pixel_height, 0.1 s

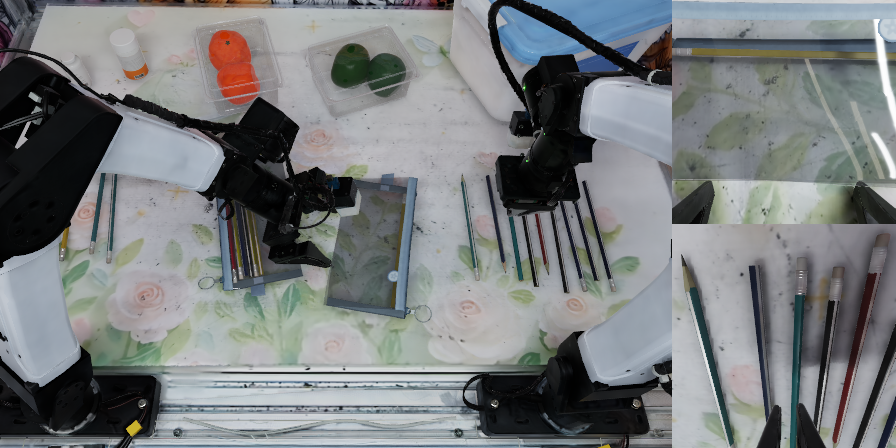R 276 660 394, -2 100 4, 100 2 -2, 11. L -1 691 364, 68 72 -11, -16 0 -99, 90. Camera 704, 2 88 48, 100 -2 0

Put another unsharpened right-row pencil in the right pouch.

R519213040496502498499 L327234014500500500501
